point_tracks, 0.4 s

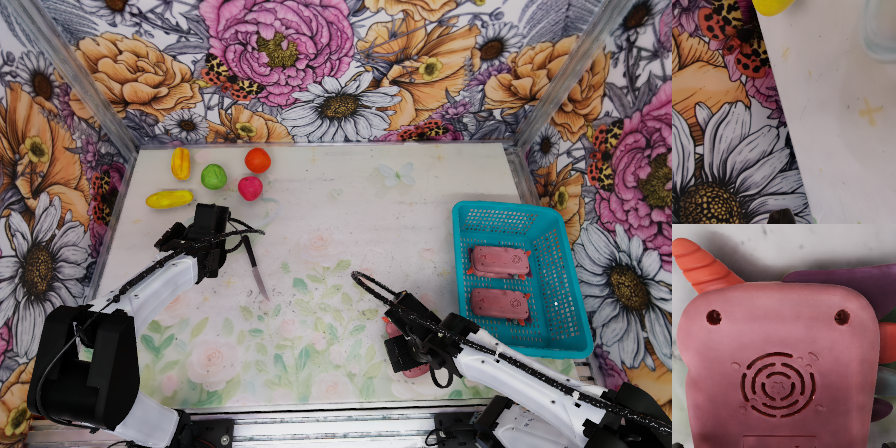R 164 274 788, -6 37 93, 95 -26 16, 85. L -382 42 807, -77 -11 62, 42 64 64, 0. Camera 843, 1 -48 -88
0: (426.6, 345.8, 0.677)
1: (388.5, 356.4, 0.780)
2: (432.3, 341.0, 0.797)
10: (194.7, 251.0, 0.732)
11: (169.8, 245.2, 0.813)
12: (163.4, 239.8, 0.800)

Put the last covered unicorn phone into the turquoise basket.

0: (426.6, 345.8, 0.677)
1: (400.8, 352.1, 0.785)
2: (420.4, 345.2, 0.792)
10: (194.8, 250.9, 0.732)
11: (169.9, 245.2, 0.813)
12: (163.5, 239.8, 0.801)
